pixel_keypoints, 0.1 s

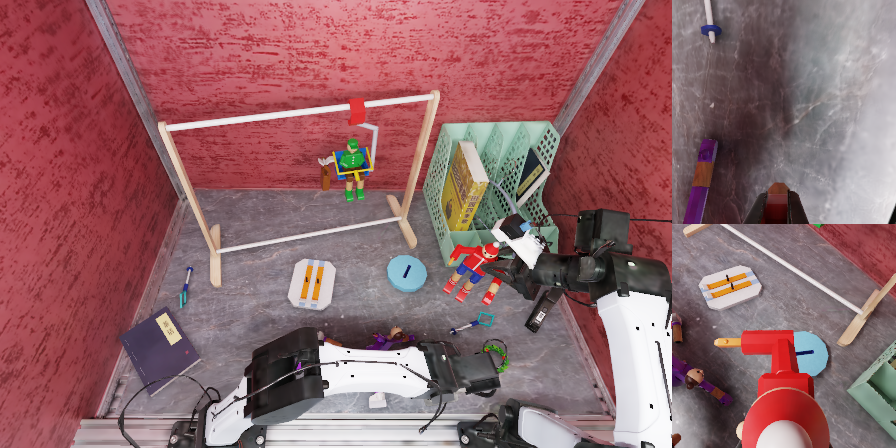R 304 75 692, -60 -3 80, 60 -67 43, 26. L 215 324 780, 22 27 94, 20 93 -32, 12. Camera 890, 2 -63 -77

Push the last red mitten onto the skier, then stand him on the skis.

R705563510641570521645558504 L586738469586722482584707473
